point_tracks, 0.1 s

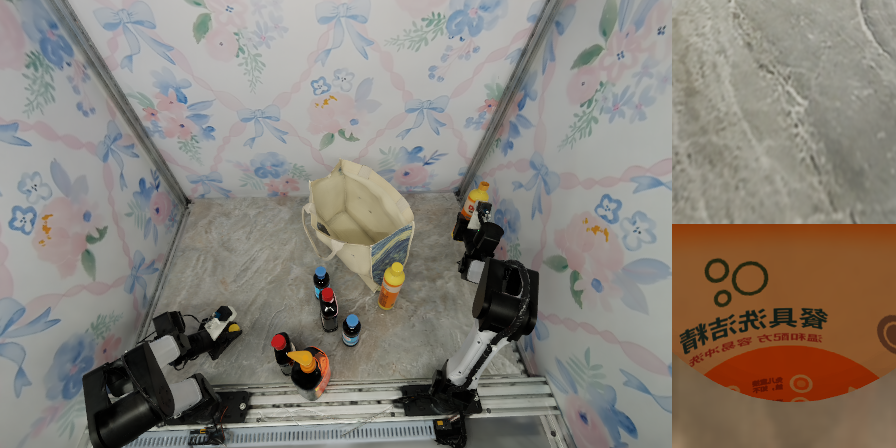R 438 -23 968, 16 -65 74, 99 14 -9, 47. L -309 322 889, 57 -3 82, 68 58 -45, 31. Camera 918, -1 -61 -80
0: (474.9, 242.4, 0.879)
1: (457.8, 215.7, 0.971)
2: (478.5, 218.4, 0.964)
10: (196.9, 344.0, 0.791)
11: (239.2, 335.8, 0.878)
12: (230.5, 323.3, 0.901)

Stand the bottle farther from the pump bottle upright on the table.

0: (474.7, 248.7, 0.903)
1: (465.1, 221.3, 0.987)
2: (472.1, 222.1, 0.985)
10: (196.9, 343.9, 0.791)
11: (236.5, 331.9, 0.885)
12: (233.1, 327.0, 0.894)
